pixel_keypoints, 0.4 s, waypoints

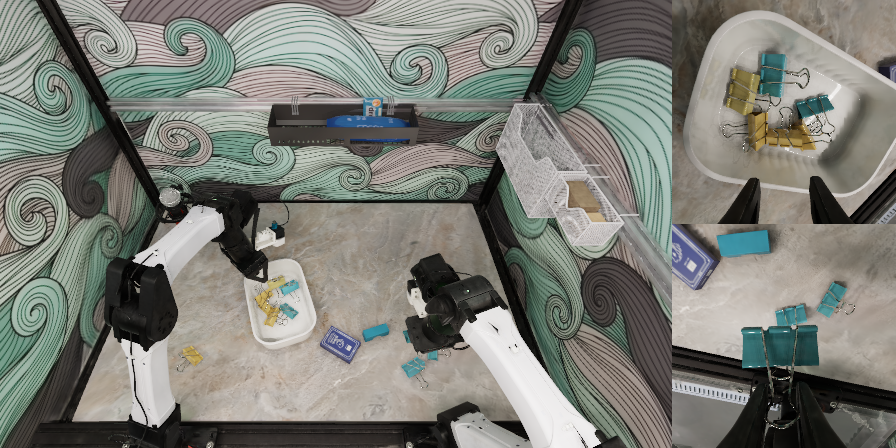R 185 247 732, -6 55 83, 97 -15 17, 18. L -199 132 900, 28 69 67, 65 37 -66, 37. Camera 893, 0 -66 -75

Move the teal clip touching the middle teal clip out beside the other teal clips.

R641673481617697488626693484 L407534524434588514422571521
